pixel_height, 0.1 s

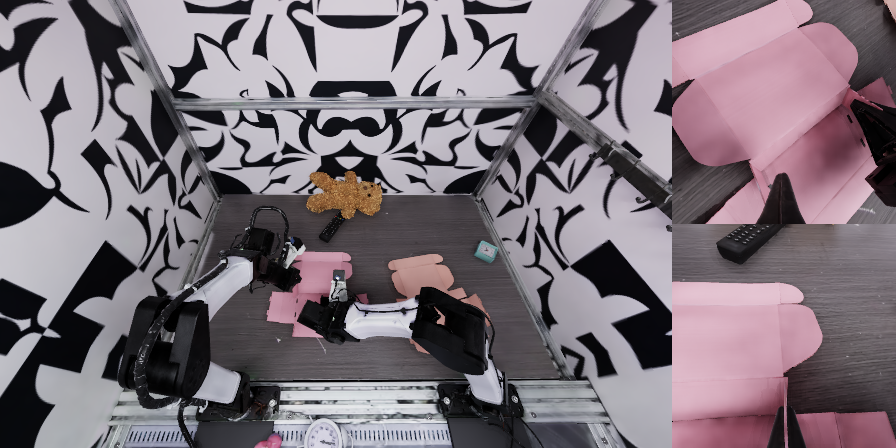R 19 766 333, 12 58 81, 99 -7 -10, 1. L -114 721 354, 52 83 21, 76 -34 -56, 0. Camera 802, 0 78 62, 100 0 0

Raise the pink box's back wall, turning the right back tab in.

R341292036500500500499 L296286082496499498500
